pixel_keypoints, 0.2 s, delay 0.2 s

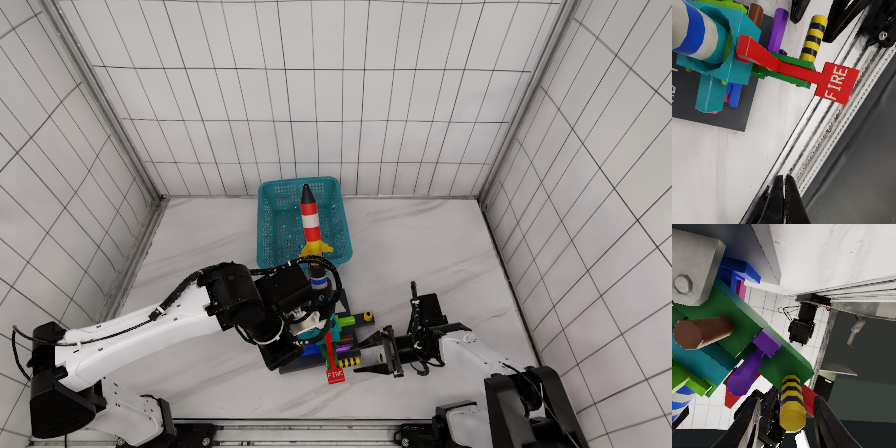R 48 293 753, -97 23 8, 17 88 -45, 38. L -90 258 677, 24 68 69, 48 53 -69, 0. Camera 886, 0 -65 -76

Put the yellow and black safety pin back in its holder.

R576687498518680498525727497 L431653500456702500453690500
